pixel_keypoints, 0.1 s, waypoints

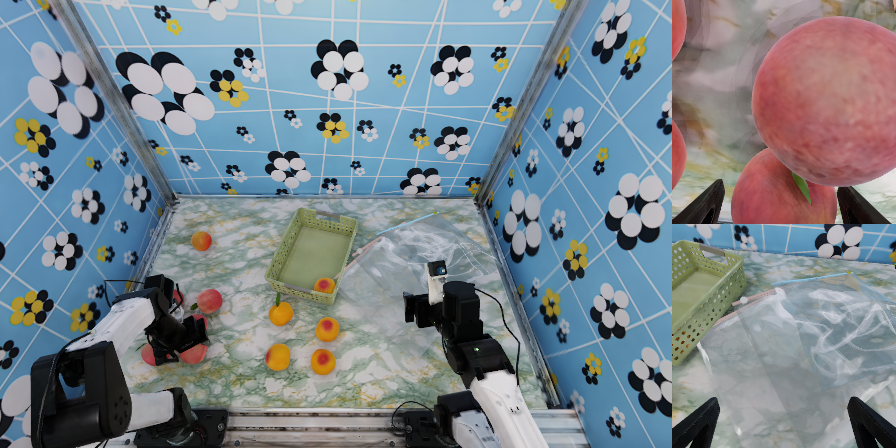R 216 169 802, -12 -26 96, 99 -12 9, 92. L -373 324 853, 13 65 74, 88 -43 22, 82. Camera 904, 0 -63 -77

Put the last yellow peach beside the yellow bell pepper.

R610644500565609499611599500 L332659494377669498336702498
